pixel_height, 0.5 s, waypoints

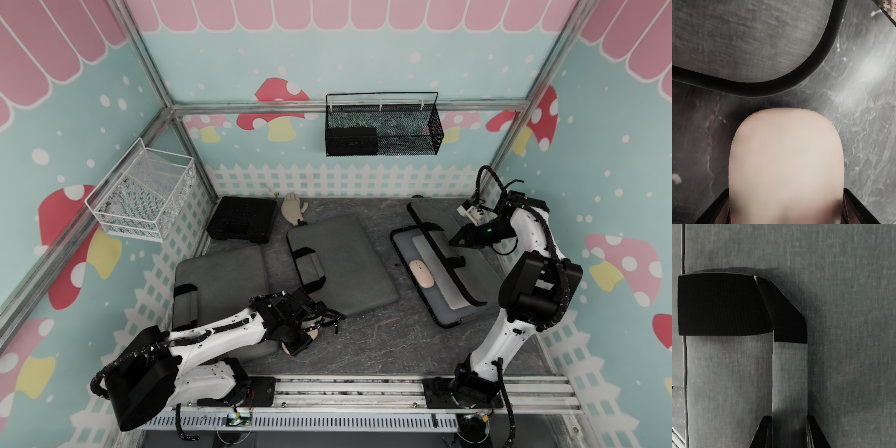R 377 715 510, -54 80 25, 83 48 26, 18. L -107 851 263, 18 97 13, 60 -1 -80, 58. Camera 883, 0 77 63, 100 0 0

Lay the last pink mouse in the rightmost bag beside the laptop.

R455243168500499500482 L334321112495461481473
